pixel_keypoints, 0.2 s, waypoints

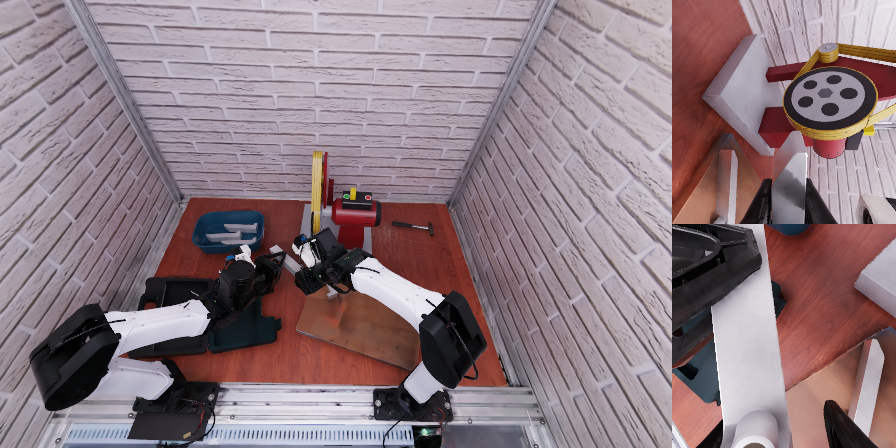R -86 156 828, -54 30 79, 70 -36 61, 53. L -157 99 834, 45 -47 76, 30 -72 -62, 19. Camera 887, 3 -65 -76

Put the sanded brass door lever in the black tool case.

R493570503462588506480572499 L419590500446547507446554493
